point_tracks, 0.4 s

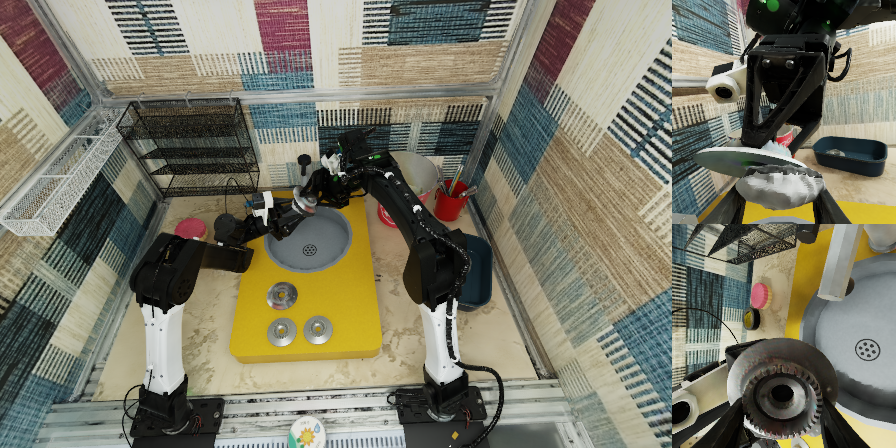R -64 -70 835, -73 25 63, 68 33 66, 53. L -95 -40 842, 92 -38 -6, 30 82 -49, 45. Camera 853, -2 -64 -77
0: (346.3, 182.2, 0.759)
1: (301.4, 191.9, 0.811)
2: (321.5, 202.7, 0.859)
10: (258.9, 225.9, 0.849)
11: (303.3, 218.7, 0.826)
12: (297.1, 199.1, 0.858)

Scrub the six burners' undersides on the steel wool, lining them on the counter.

0: (338.4, 185.1, 0.725)
1: (296.4, 199.0, 0.785)
2: (310.7, 206.3, 0.815)
10: (259.1, 226.2, 0.849)
11: (303.3, 218.9, 0.826)
12: (297.8, 200.5, 0.856)
